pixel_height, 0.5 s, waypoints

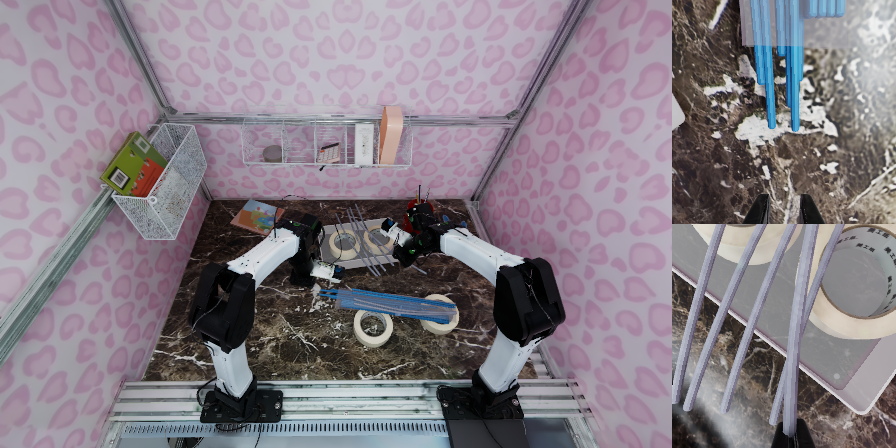R 199 768 508, -34 89 30, 68 1 73, 2. L -75 772 410, 14 99 -3, -16 -1 -99, 18. Camera 871, 0 77 64, 100 0 0

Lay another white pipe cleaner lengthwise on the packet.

R416289115503449505498 L311283100500500500501
